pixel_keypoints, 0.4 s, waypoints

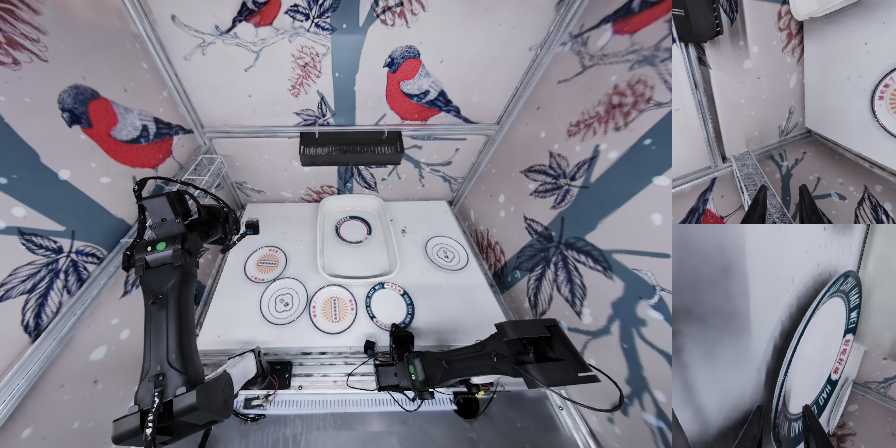R 200 363 698, 0 -16 99, -3 -99 -16, 28. L -293 -22 585, 12 -31 94, -5 95 32, 22. Camera 794, -1 -64 -77

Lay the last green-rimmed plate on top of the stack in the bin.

R570701498558670499558647496 L368510501399501503397476498
